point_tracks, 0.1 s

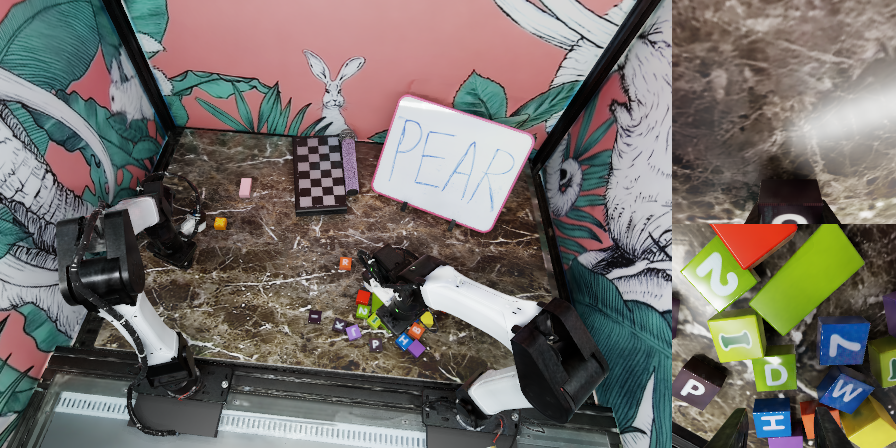R 136 218 891, -4 50 86, 77 -54 35, 38. L -389 98 998, -2 54 84, 91 37 -21, 28. Camera 920, 2 -54 -84
0: (406.8, 302.7, 0.788)
1: (387.0, 328.3, 0.881)
2: (405.3, 312.3, 0.901)
10: (166.2, 238.8, 0.897)
11: (190.3, 266.4, 0.993)
12: (174.6, 259.0, 1.003)

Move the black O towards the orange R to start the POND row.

0: (403.4, 305.5, 0.801)
1: (384.2, 331.3, 0.893)
2: (401.2, 314.4, 0.915)
10: (165.3, 238.4, 0.888)
11: (185.1, 263.6, 0.988)
12: (178.5, 260.5, 0.992)
